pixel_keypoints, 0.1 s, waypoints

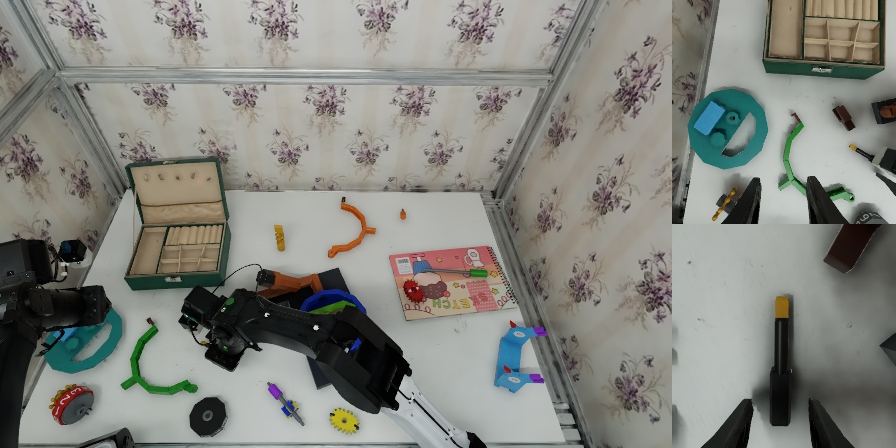R -233 284 864, -26 55 80, 38 -70 61, 40. L -448 154 732, -8 18 98, 99 -10 10, 32. Camera 867, 2 -65 -76

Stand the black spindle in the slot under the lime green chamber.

R399667505389711506402678502 L222626499275622498249626499
